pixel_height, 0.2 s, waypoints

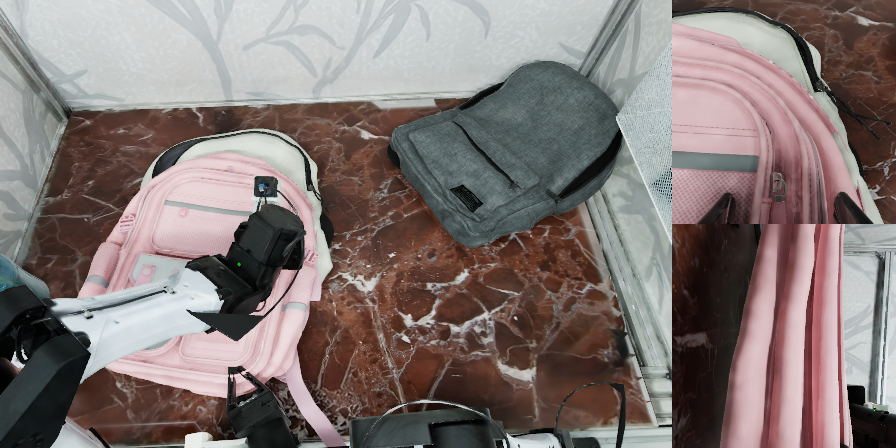R -157 716 137, -51 13 85, -8 -99 10, 42. L -110 694 378, 7 62 79, 100 -4 -6, 54. Camera 789, -2 87 48, 100 2 0

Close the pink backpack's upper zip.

R246375066500504500458 L278235078498500502480
